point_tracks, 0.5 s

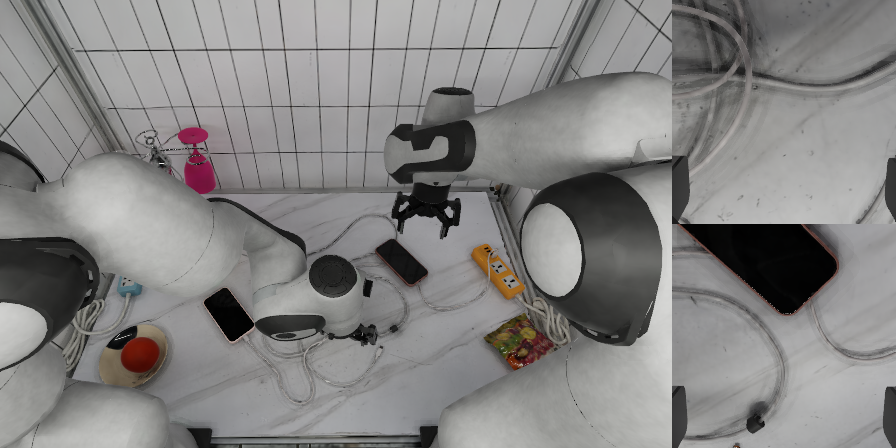R 197 20 877, -2 78 63, 99 12 -11, 85. L 16 246 836, 6 52 85, 96 21 -20, 85. Camera 892, -1 -63 -78
0: (430.9, 189.3, 0.802)
1: (398.6, 229.7, 0.883)
2: (444.5, 235.4, 0.872)
10: (340.4, 318.7, 0.734)
11: (366.6, 342.0, 0.826)
12: (320.8, 329.1, 0.847)

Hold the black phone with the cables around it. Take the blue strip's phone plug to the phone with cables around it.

0: (412.0, 188.4, 0.859)
1: (388.1, 233.2, 0.926)
2: (429.5, 227.2, 0.935)
10: (375.8, 333.7, 0.713)
11: (399.6, 358.0, 0.801)
12: (355.3, 335.0, 0.834)
